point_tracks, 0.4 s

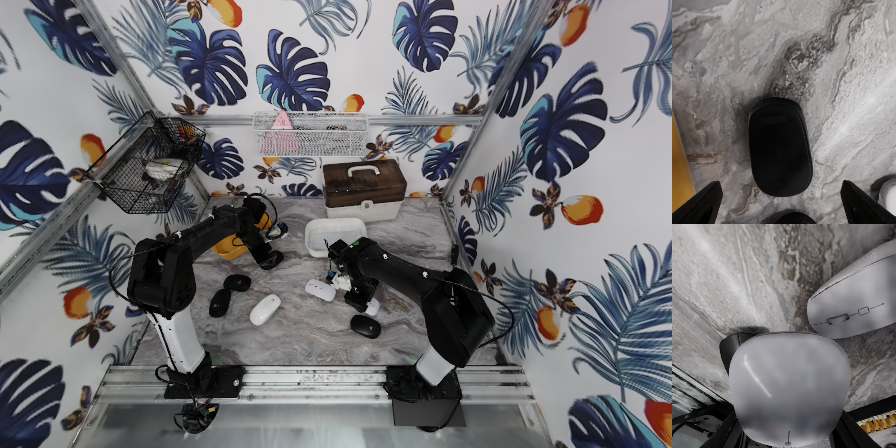R 86 242 715, 15 70 70, 48 -67 57, 55. L -256 110 839, 13 55 82, 59 62 -51, 87. Camera 796, 0 -63 -78
0: (360.6, 281.3, 0.631)
1: (358.5, 312.1, 0.694)
2: (368.4, 291.6, 0.736)
10: (252.1, 237.6, 0.740)
11: (272.8, 264.5, 0.811)
12: (260.0, 244.3, 0.866)

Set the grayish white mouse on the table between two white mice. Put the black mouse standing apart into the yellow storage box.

0: (357.5, 276.0, 0.595)
1: (360.1, 302.5, 0.670)
2: (363.5, 292.0, 0.691)
10: (255.8, 241.0, 0.763)
11: (277.5, 264.8, 0.840)
12: (260.9, 247.5, 0.888)
